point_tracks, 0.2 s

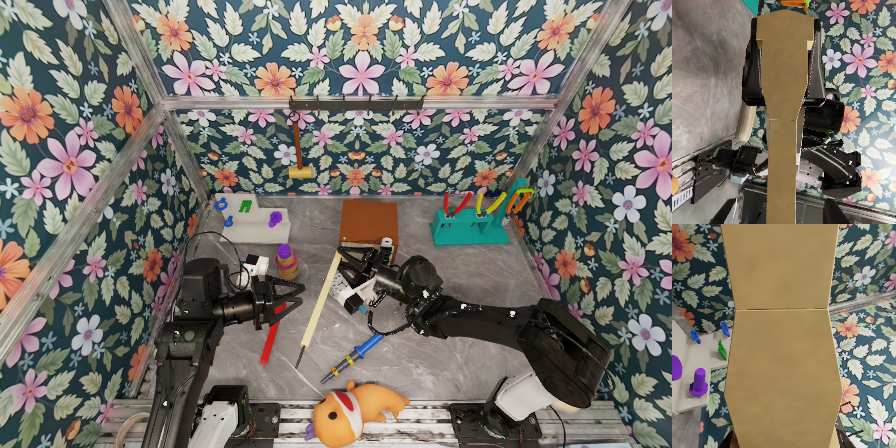R 12 80 735, -89 -42 19, 19 -71 -68, 45. L -80 146 643, 92 -11 38, 20 -71 -67, 44. Camera 889, -1 -64 -77
0: (388.8, 281.6, 0.713)
1: (338.6, 267.0, 0.758)
2: (344.2, 249.2, 0.713)
10: (235.4, 307.7, 0.597)
11: (298.5, 286.4, 0.621)
12: (295.0, 304.1, 0.664)

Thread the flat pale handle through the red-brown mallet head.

0: (388.8, 281.6, 0.712)
1: (340.5, 261.1, 0.742)
2: (342.2, 255.6, 0.729)
10: (234.9, 308.1, 0.596)
11: (298.4, 287.0, 0.618)
12: (294.9, 304.5, 0.662)
